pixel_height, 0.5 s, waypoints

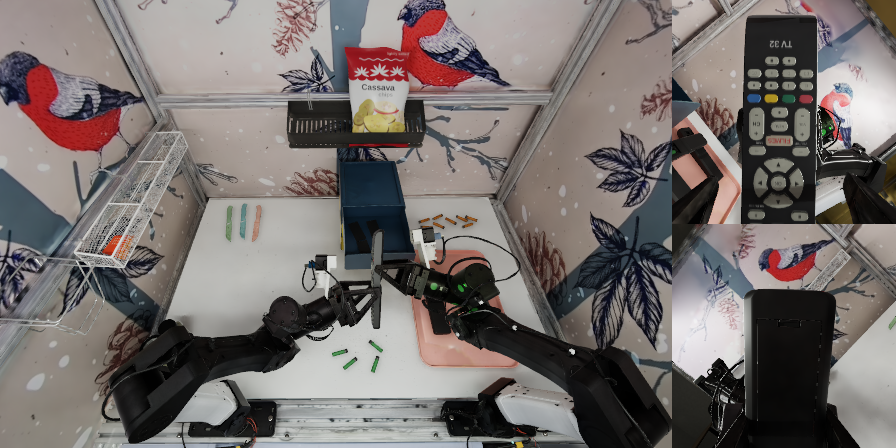R 89 572 352, -96 -19 22, 1 76 65, 48. L 73 598 317, 91 -25 32, 1 -78 -63, 90. Camera 880, -1 77 64, 100 1 0

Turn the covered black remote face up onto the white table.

R380268308501500498482 L372289281500500500441
